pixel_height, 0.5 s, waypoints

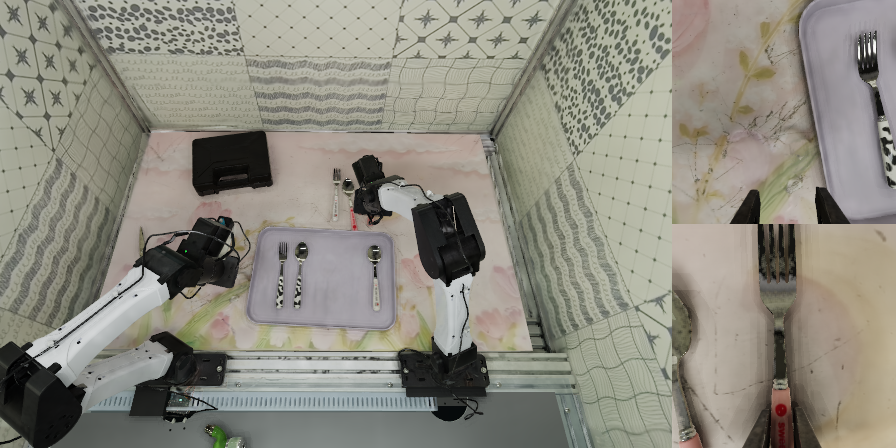R 120 914 560, 4 91 40, 100 0 -10, 13. L -245 820 330, 9 91 40, 98 0 -22, 34. Camera 929, 2 88 48, 100 -2 0

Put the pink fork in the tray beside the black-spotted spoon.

R367208075500500500487 L227267110500500500499
